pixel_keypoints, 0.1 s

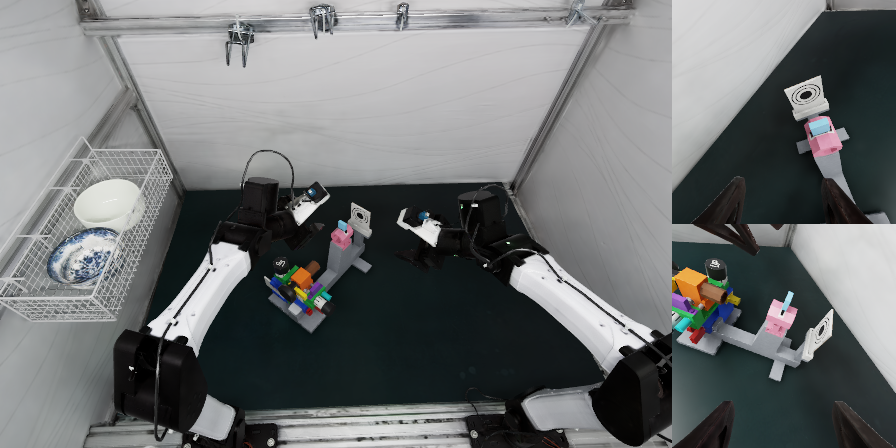R 156 36 789, -71 -2 70, 38 -86 36, 71. L -57 -15 813, 53 -16 83, 59 77 -23, 58. Camera 875, -1 -64 -77

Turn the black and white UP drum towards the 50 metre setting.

R619528500562553498575496501 L439499504477524509463477512
